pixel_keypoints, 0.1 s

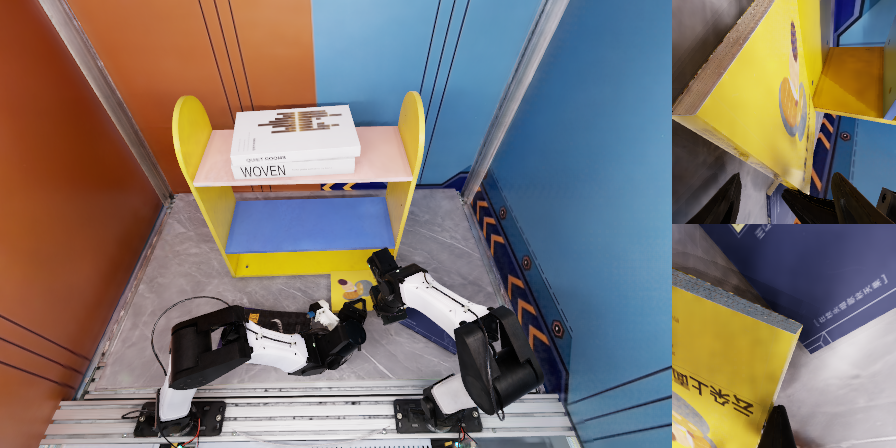R 129 243 874, -6 51 86, 29 83 -47, 0. L 63 242 868, 43 -33 84, 21 -87 -44, 65. Camera 873, 0 -64 -77

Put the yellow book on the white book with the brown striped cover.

R554599496542606504545621502 L505659516526601512519638516
